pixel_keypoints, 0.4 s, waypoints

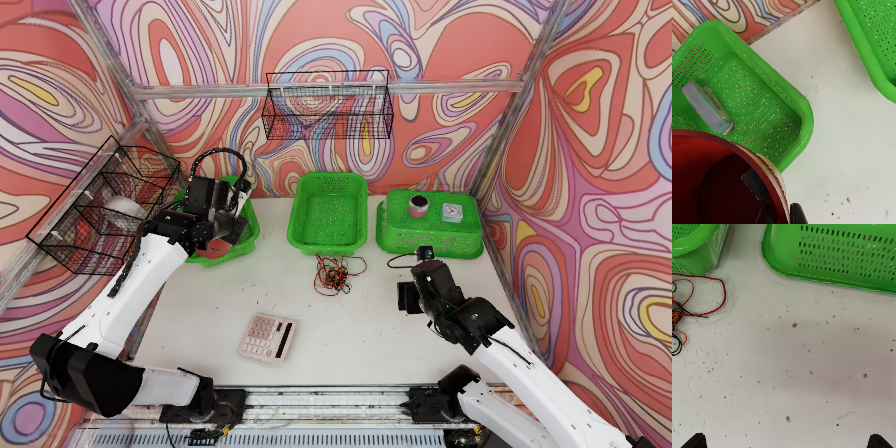R 205 160 733, -2 -6 100, 100 -8 2, 79. L -269 -7 761, -5 -7 100, 88 47 7, 7. Camera 853, -3 -65 -76

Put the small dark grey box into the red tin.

R598616499560595499601590499 L378455583395462570388461570
